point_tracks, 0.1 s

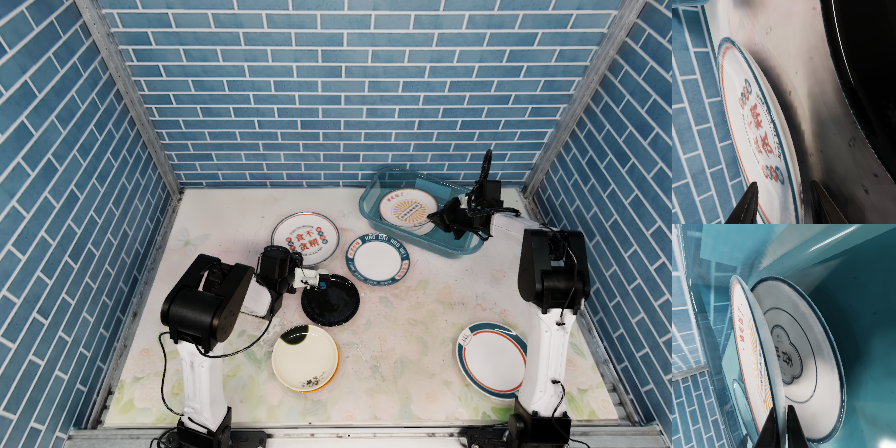R 280 -18 1077, -59 -4 81, 46 80 38, 5. L -108 103 1025, 23 -29 93, -15 93 33, 36. Camera 878, 0 -64 -77
0: (468.8, 219.1, 0.980)
1: (430.9, 214.3, 1.072)
2: (434.0, 221.2, 1.081)
10: (280.7, 279.6, 0.914)
11: (295.7, 270.1, 1.034)
12: (298.1, 251.9, 1.016)

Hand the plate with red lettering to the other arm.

0: (468.0, 221.0, 0.985)
1: (430.5, 217.2, 1.078)
2: (432.9, 222.8, 1.085)
10: (280.7, 276.7, 0.916)
11: (295.4, 267.4, 1.037)
12: (297.6, 249.1, 1.018)
